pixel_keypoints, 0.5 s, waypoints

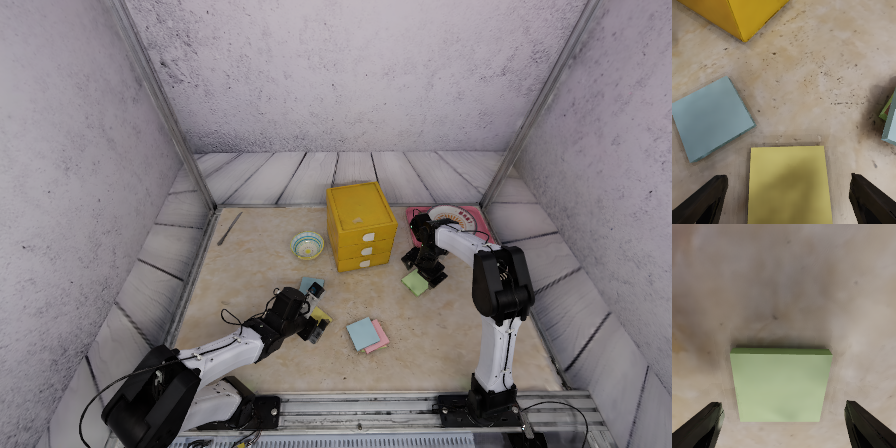R 284 177 968, 2 66 75, 62 58 -53, 86. L -64 268 864, 45 6 89, 76 49 -42, 86. Camera 884, 0 -66 -75

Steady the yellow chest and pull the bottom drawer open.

R592571450575573461599586496 L462583431499592442474563440
